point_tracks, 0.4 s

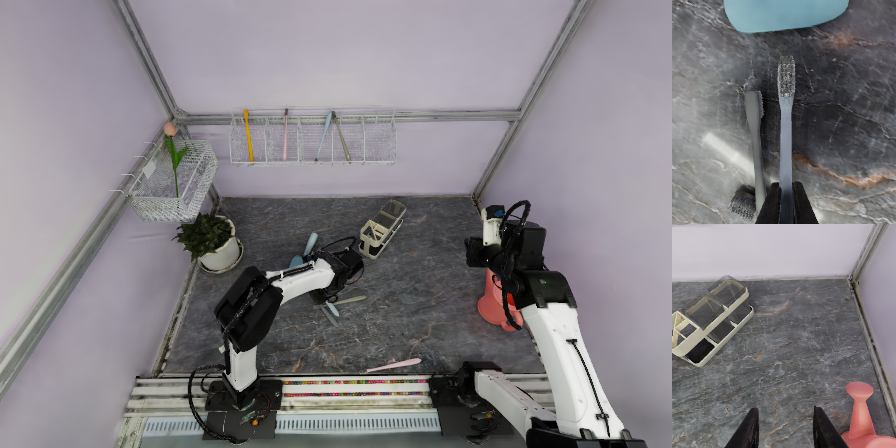R 366 49 726, 2 -26 97, 100 1 -2, 36. L -51 223 903, -25 39 89, 81 -42 41, 9. Camera 884, 0 -63 -78
0: (499.8, 260.2, 0.610)
1: (463.9, 242.5, 0.726)
2: (485.2, 242.8, 0.725)
10: (328.6, 284.9, 0.796)
11: (324.1, 289.5, 0.909)
12: (316.7, 294.1, 0.897)

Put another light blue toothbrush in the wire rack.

0: (499.8, 260.1, 0.610)
1: (463.8, 242.5, 0.726)
2: (485.3, 242.8, 0.725)
10: (328.2, 281.2, 0.777)
11: (323.9, 285.9, 0.890)
12: (317.6, 290.0, 0.881)
